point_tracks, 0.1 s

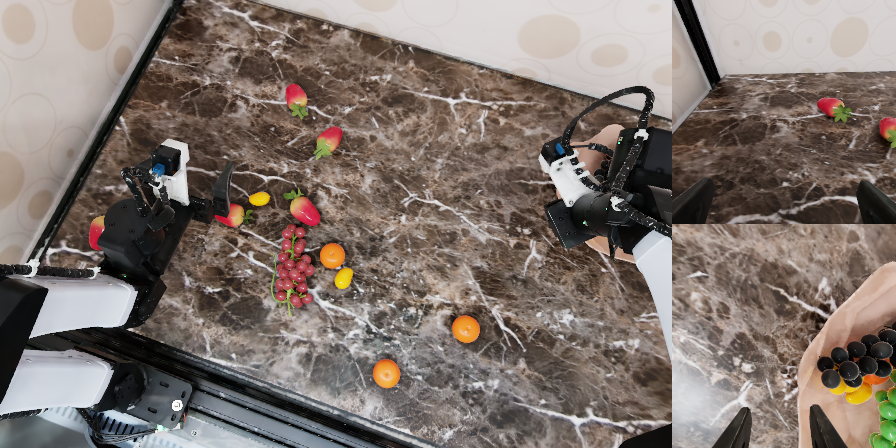R 363 -19 687, 9 -5 99, 89 -44 -11, 40. L -221 -101 698, 25 -84 49, 96 28 -1, 94. Camera 748, 0 -28 -96
0: (603.1, 214.3, 0.568)
1: (545.8, 220.4, 0.690)
2: (581.6, 203.7, 0.684)
10: (166.9, 223.6, 0.640)
11: (233.3, 171.6, 0.697)
12: (166.3, 151.9, 0.699)

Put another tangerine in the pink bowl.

0: (576.5, 221.4, 0.555)
1: (517.7, 227.2, 0.676)
2: (555.3, 207.5, 0.673)
10: (166.9, 223.5, 0.640)
11: (233.3, 171.5, 0.697)
12: (166.2, 151.8, 0.699)
